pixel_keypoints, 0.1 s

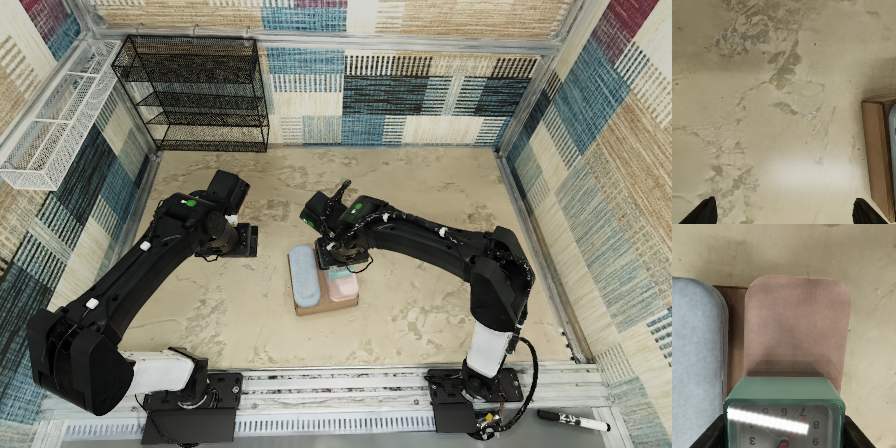R 5 80 862, -11 32 94, 97 -17 17, 61. L -225 51 814, -4 26 97, 100 0 5, 74. Camera 882, 3 -57 -82

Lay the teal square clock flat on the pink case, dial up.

R510534520490556522519548516 L384516500421535500375535500
